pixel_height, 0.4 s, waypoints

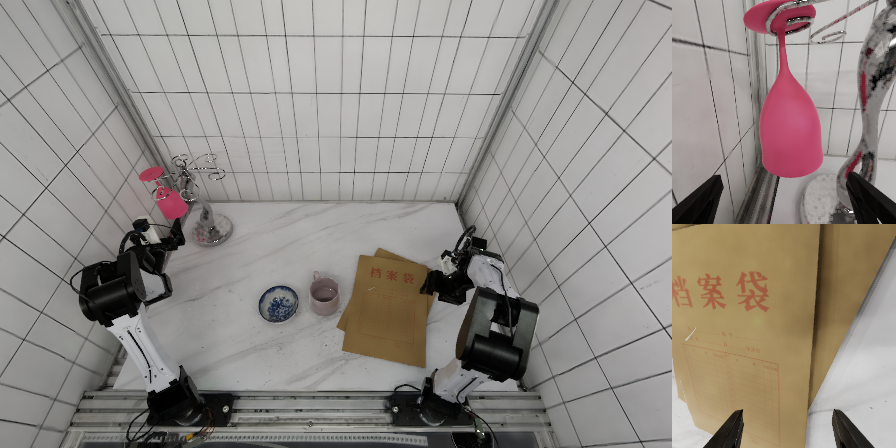R 291 818 414, -31 93 18, 92 34 -18, 60. L -562 740 623, -13 -10 99, 99 -1 13, 92. Camera 899, 0 77 64, 100 0 0

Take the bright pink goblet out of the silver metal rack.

R432294081500500500501 L171214141508505491501
